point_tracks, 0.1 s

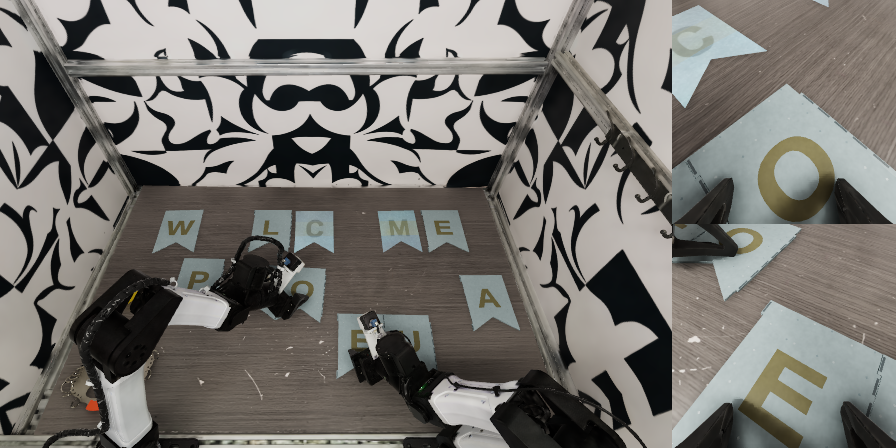R 72 284 887, -40 -12 91, 86 -38 33, 77. L -108 168 979, 57 0 82, 67 58 -46, 76. Camera 882, 1 -63 -78
0: (394.4, 369.1, 0.778)
1: (349.3, 355.5, 0.871)
2: (384.1, 335.3, 0.903)
10: (260.1, 296.3, 0.880)
11: (305.9, 301.4, 0.957)
12: (282.7, 277.0, 1.001)

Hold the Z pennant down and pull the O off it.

0: (397.0, 393.5, 0.759)
1: (356.9, 385.4, 0.862)
2: (392.6, 363.8, 0.888)
10: (249.8, 284.5, 0.852)
11: (297.5, 289.5, 0.931)
12: (273.0, 265.4, 0.974)
